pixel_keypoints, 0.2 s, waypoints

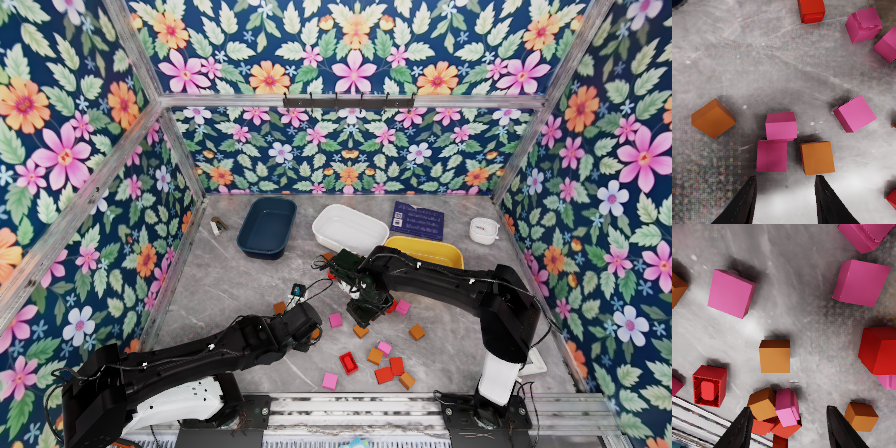R 83 242 824, 0 64 77, 77 -49 41, 53. L -96 265 820, 15 11 98, 97 18 -16, 45. Camera 875, 0 -65 -76

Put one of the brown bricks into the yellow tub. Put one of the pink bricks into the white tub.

R535611505522655505540632501 L448670503472656504452648502
